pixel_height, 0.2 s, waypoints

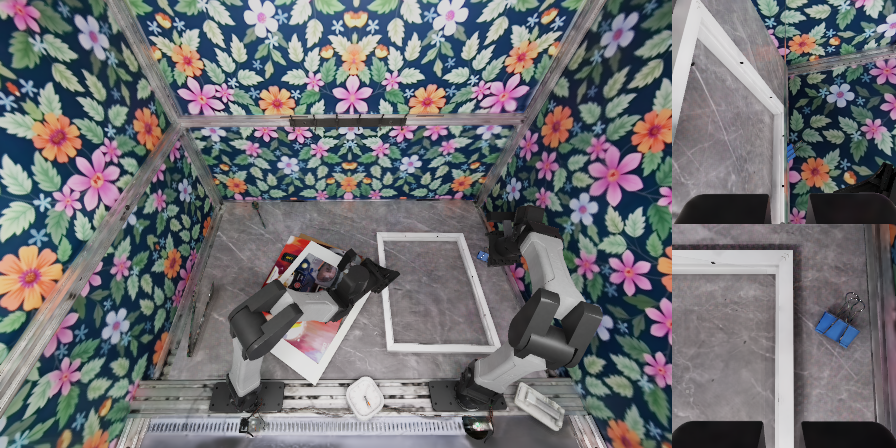R 478 763 439, 1 90 43, 100 0 -2, 0. L 182 778 415, 70 23 68, 32 -95 0, 1. Camera 903, -1 78 63, 100 1 0

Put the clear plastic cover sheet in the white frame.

R490266140500501499500 L395276120500499501499
